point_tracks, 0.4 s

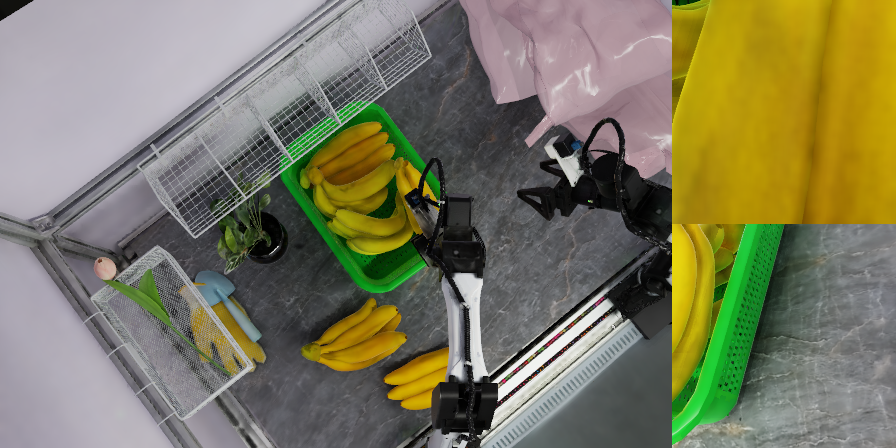R 387 -85 1409, -74 -22 63, 60 -62 50, 91. L 203 20 1468, -5 -15 99, 82 -57 -4, 62. Camera 1587, 0 -14 -99
0: (595.0, 191.9, 1.333)
1: (521.6, 197.5, 1.382)
2: (548.2, 163.6, 1.437)
10: (448.6, 244.3, 1.349)
11: (453.0, 222.5, 1.466)
12: (419.5, 245.3, 1.469)

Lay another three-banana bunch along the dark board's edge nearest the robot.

0: (595.0, 191.9, 1.333)
1: (521.6, 197.5, 1.382)
2: (548.2, 163.7, 1.437)
10: (462.8, 258.2, 1.296)
11: (460.4, 228.7, 1.405)
12: (442.3, 240.2, 1.412)
